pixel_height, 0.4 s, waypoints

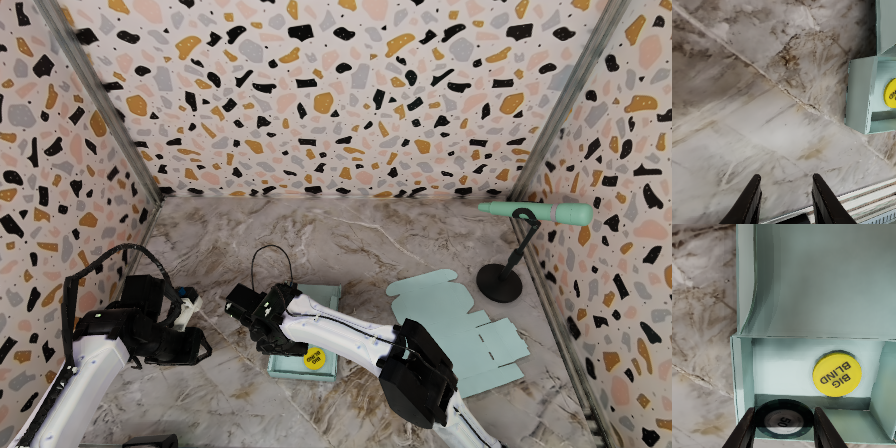R -113 782 311, -1 98 18, 100 2 -6, 40. L -293 742 279, 29 94 20, 96 -28 -8, 34. Camera 859, -1 76 65, 100 1 0

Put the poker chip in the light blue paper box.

R290343048505501501494 L199352117500499500501
